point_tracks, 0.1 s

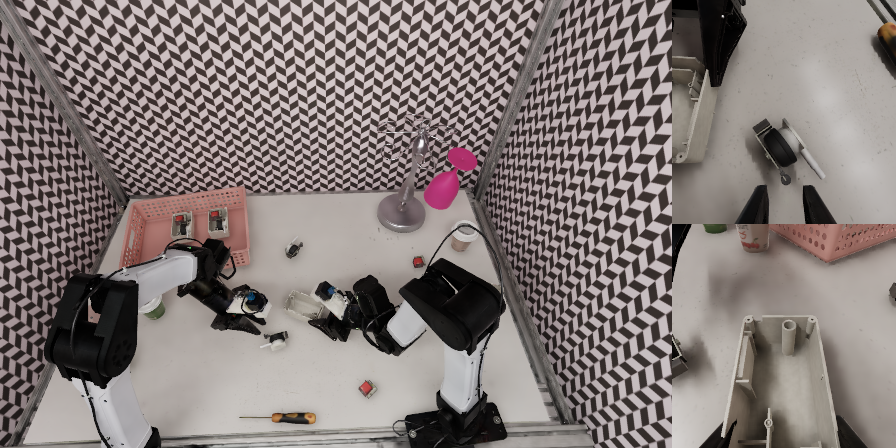R -44 219 923, -82 4 57, 37 -71 59, 56. L -178 234 857, 66 64 39, -32 71 -63, 20. Camera 874, 0 -65 -76
0: (359.7, 317.6, 0.855)
1: (311.6, 326.1, 0.900)
2: (324.0, 300.0, 0.945)
10: (217.1, 296.7, 0.810)
11: (254.1, 334.1, 0.844)
12: (261.9, 318.9, 0.869)

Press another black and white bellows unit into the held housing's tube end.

0: (359.7, 317.6, 0.855)
1: (315.1, 318.7, 0.912)
2: (320.8, 306.7, 0.933)
10: (212.4, 309.1, 0.770)
11: (256.3, 337.7, 0.825)
12: (258.6, 320.1, 0.853)
